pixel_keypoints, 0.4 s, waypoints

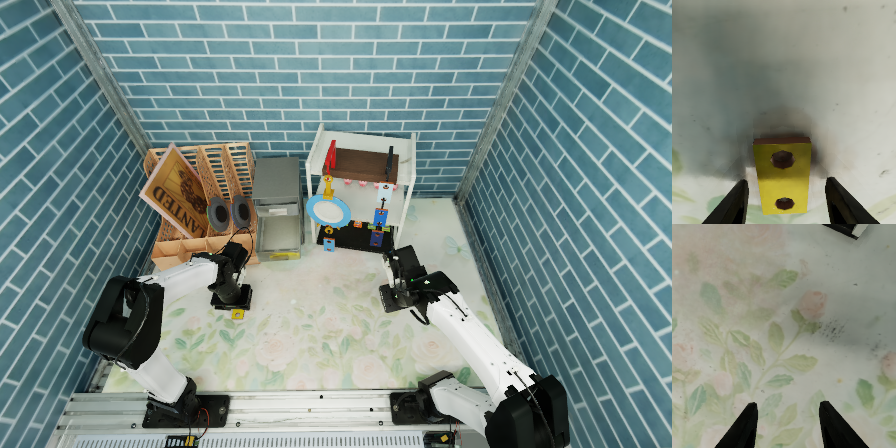R 152 195 822, -11 27 96, 97 -20 17, 45. L -296 253 925, 1 63 78, 100 1 -1, 55. Camera 894, 1 -64 -77

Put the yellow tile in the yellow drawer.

R570604500545611501566604499 L392600502414627502392626501
